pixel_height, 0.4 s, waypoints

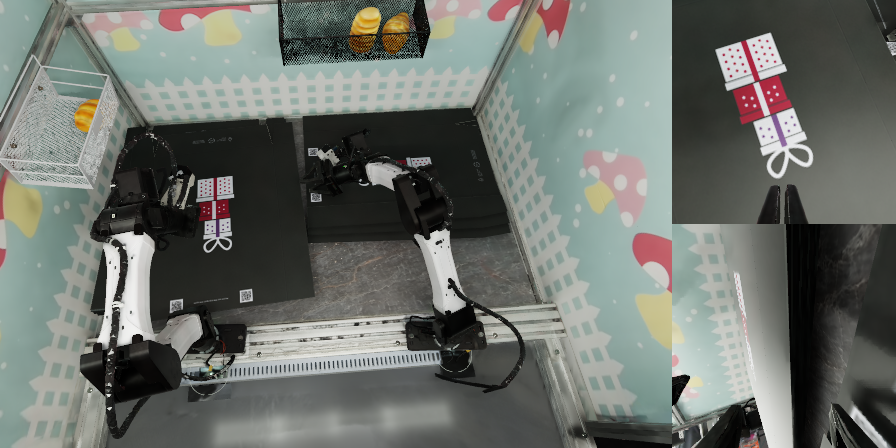R -67 912 598, -92 38 -12, 38 93 2, 55. L -330 767 410, 13 85 52, 98 -1 -22, 0. Camera 965, 1 89 46, 100 -1 0

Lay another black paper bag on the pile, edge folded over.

R303184056500497499501 L192217199500500500501
